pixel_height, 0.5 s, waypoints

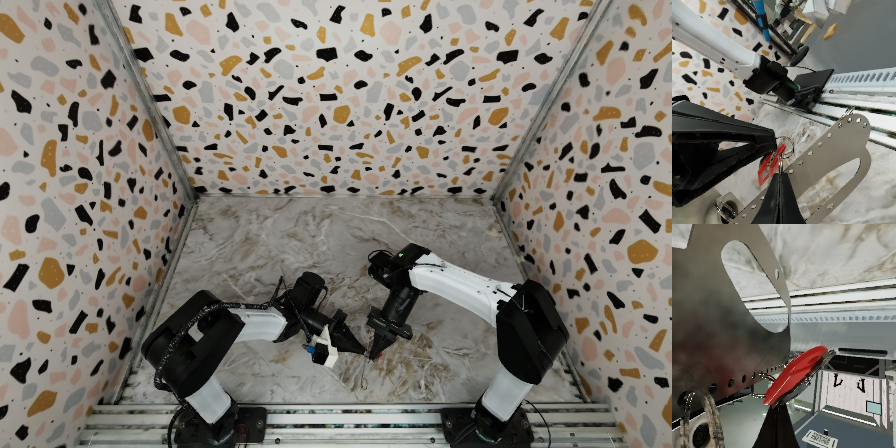R 95 730 239, -43 64 -64, 89 17 -43, 2. L 66 751 255, 87 15 -46, -42 72 -55, 1. Camera 875, 1 76 64, 100 -2 0

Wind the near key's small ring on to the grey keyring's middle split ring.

R374354146499500499498 L358352122499501499499
